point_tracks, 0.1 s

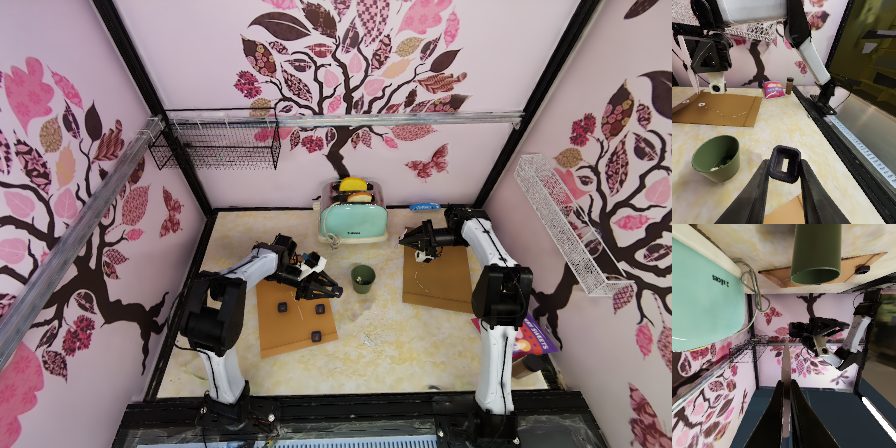R 209 49 875, -98 8 17, -5 75 -66, 9. L -13 184 801, 95 31 -2, -23 65 -72, 31. Camera 907, 0 -65 -76
0: (444.4, 237.0, 0.854)
1: (403.2, 236.3, 0.885)
2: (404.2, 243.8, 0.866)
10: (291.1, 275.6, 0.804)
11: (329.0, 296.7, 0.783)
12: (333.4, 281.9, 0.820)

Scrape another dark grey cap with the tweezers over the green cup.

0: (444.4, 237.1, 0.854)
1: (403.3, 237.5, 0.882)
2: (404.0, 242.6, 0.868)
10: (276.4, 285.1, 0.794)
11: (315.6, 304.1, 0.793)
12: (318.6, 291.6, 0.820)
